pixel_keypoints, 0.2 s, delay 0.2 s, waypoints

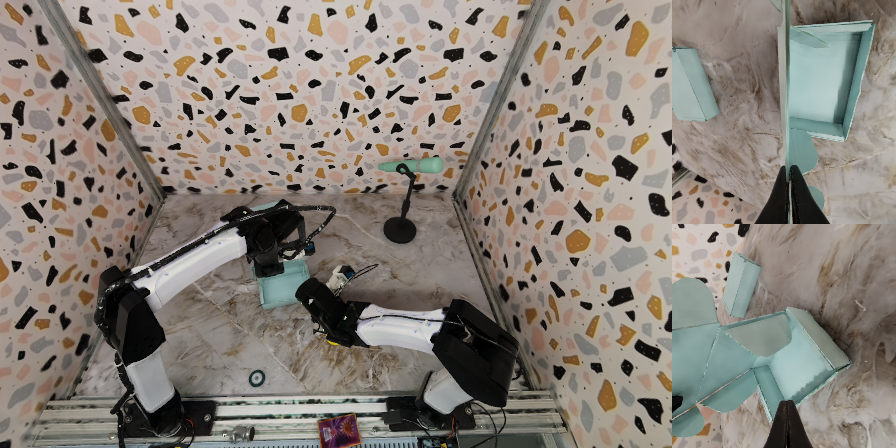R -72 176 832, -37 -19 91, 57 73 38, 0. L -174 104 817, -11 36 93, 22 92 -33, 1. Camera 858, 1 -66 -75

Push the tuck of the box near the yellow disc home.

R470631511464589513468596512 L430540503435563504434556501
